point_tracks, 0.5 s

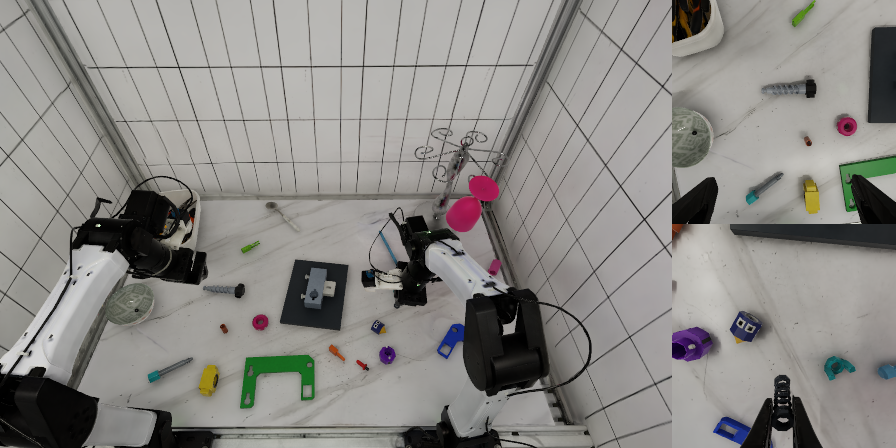R 158 184 888, -18 60 78, 7 -78 62, 14. L -335 104 784, 5 35 93, 99 10 -8, 94. Camera 893, -1 -65 -76
0: (417.0, 274.6, 0.795)
1: (400.1, 304.9, 0.877)
2: (399.6, 292.2, 0.899)
10: (154.1, 257.0, 0.672)
11: (207.6, 274.5, 0.779)
12: (157.9, 269.0, 0.789)

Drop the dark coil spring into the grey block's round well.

0: (379.9, 267.7, 0.806)
1: (367.1, 296.1, 0.893)
2: (367.5, 289.0, 0.905)
10: (154.0, 257.1, 0.672)
11: (207.5, 274.5, 0.779)
12: (157.8, 269.0, 0.788)
